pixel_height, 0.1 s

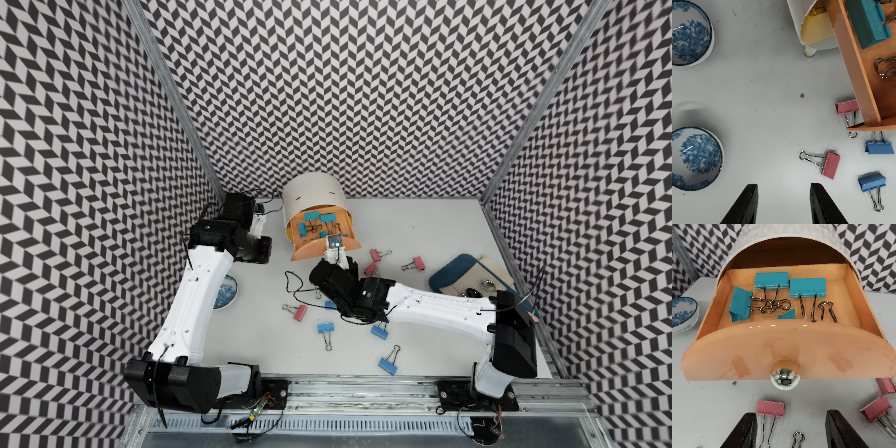R -19 652 395, -22 46 86, 97 4 23, 43. L -213 624 402, 3 91 42, 100 1 -10, 31. Camera 880, -1 78 63, 100 1 0

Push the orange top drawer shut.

R331258222504502496499 L260253256500500500501
